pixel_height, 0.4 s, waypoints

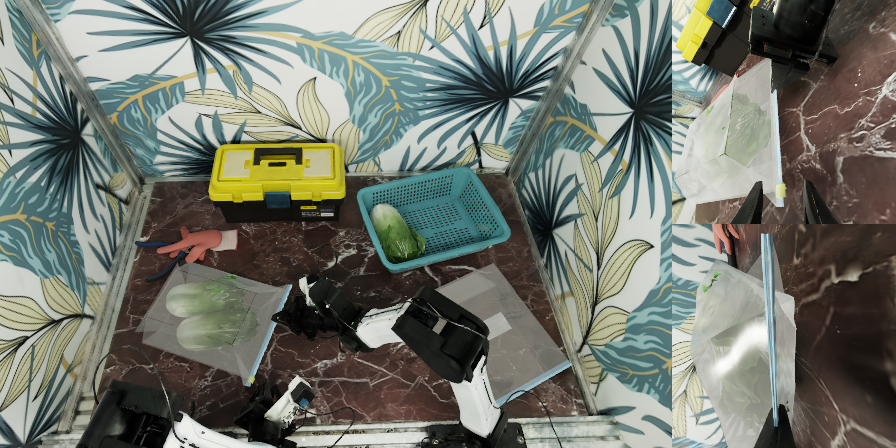R -136 942 365, -87 45 19, 42 89 -15, 1. L -132 884 195, -6 46 89, 67 68 -30, 27. Camera 996, 0 83 56, 100 -1 0

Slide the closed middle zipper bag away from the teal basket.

R249327055503477512499 L262381147507518501501
